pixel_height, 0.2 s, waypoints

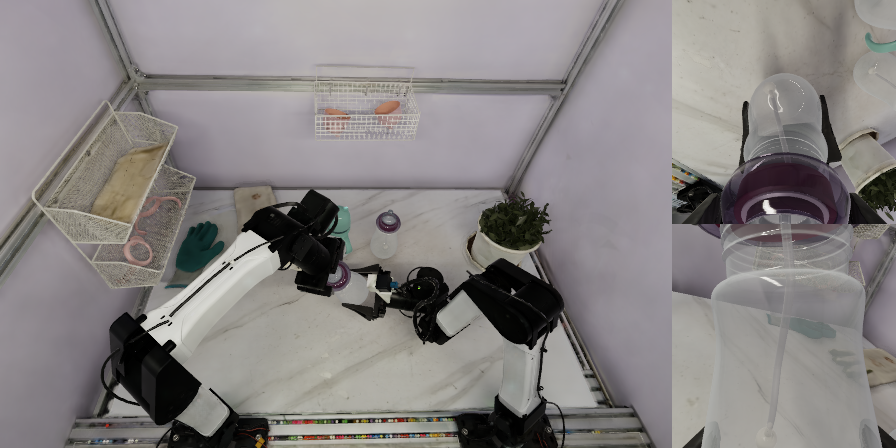R 52 748 432, -98 3 20, 18 -30 94, 78. L 8 639 404, 38 89 23, 25 -34 90, 68. Camera 870, 2 76 65, 100 -2 0

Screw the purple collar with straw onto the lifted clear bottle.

R350288128502499502459 L333277215498500504460
